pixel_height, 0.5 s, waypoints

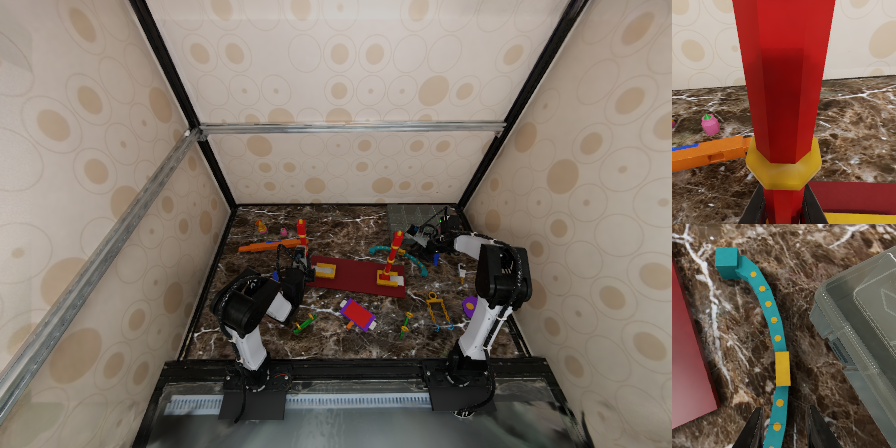R 317 834 566, -53 76 37, 52 -6 85, 25. L -115 790 503, 10 20 98, 99 3 -10, 18. Camera 897, 0 76 65, 100 0 0

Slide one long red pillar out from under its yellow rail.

R412250063500500500501 L310249125497499501487
